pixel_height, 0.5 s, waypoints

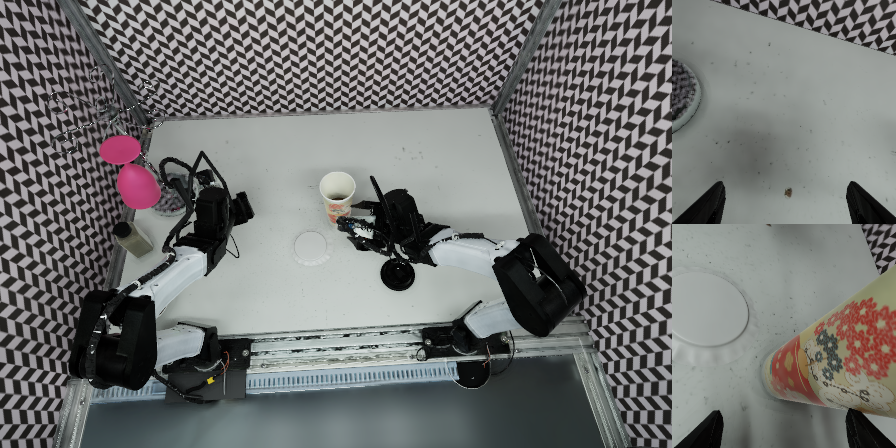R 48 839 440, -66 59 46, 11 -53 84, 74. L -268 810 488, -8 55 83, 96 -19 22, 78. Camera 927, 0 89 46, 100 0 0

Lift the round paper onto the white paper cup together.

R345227086531454484489 L253216091446505480485
